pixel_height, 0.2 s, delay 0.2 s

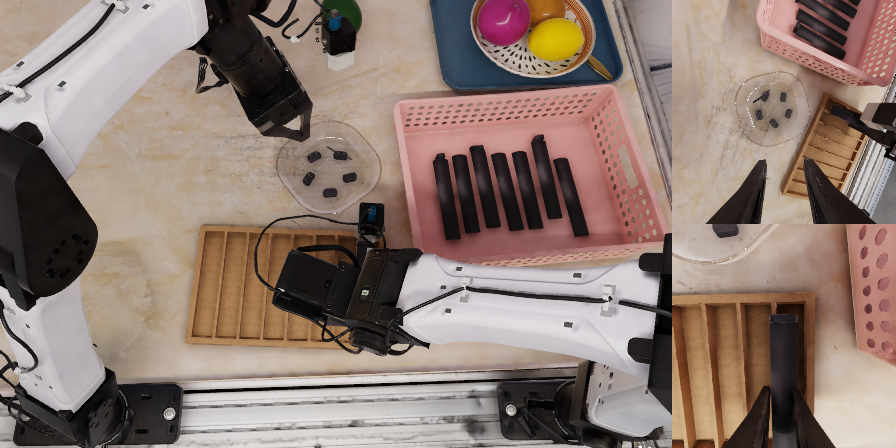R 47 675 159, 1 95 33, 100 0 -5, 20. L -44 551 349, 38 92 -6, 40 -23 -89, 33. Camera 710, 1 93 36, 100 -1 0

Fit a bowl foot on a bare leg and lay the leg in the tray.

R368292032500500498480 L295121159500500500499
